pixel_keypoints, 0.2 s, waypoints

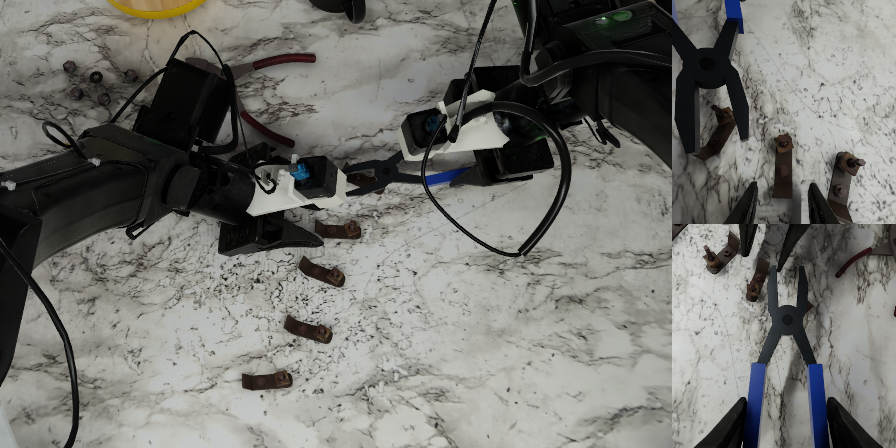R 117 -72 853, -52 28 81, -27 -95 16, 56. L -25 -3 887, 76 25 60, -6 94 -32, 35. Camera 858, -1 -35 -94

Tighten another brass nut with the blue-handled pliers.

R696345534625478518599384525 L381444496477531496481449497
